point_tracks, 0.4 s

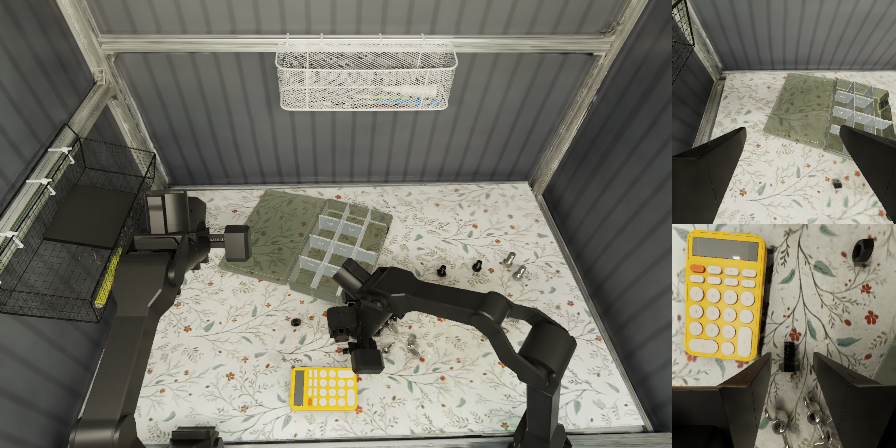R 32 261 869, -32 64 69, -11 -75 65, 38. L -241 23 752, 0 -18 98, 100 -1 -1, 86. Camera 887, 0 -63 -77
0: (371.3, 316.3, 0.786)
1: (352.1, 355.2, 0.851)
2: (348.5, 330.3, 0.888)
10: (185.5, 251.5, 0.634)
11: (237.1, 235.5, 0.751)
12: (181.6, 236.2, 0.752)

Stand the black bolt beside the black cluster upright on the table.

0: (347.4, 316.1, 0.787)
1: (345.5, 355.6, 0.857)
2: (342.8, 331.0, 0.895)
10: (185.6, 251.7, 0.634)
11: (237.1, 235.6, 0.751)
12: (181.6, 236.2, 0.752)
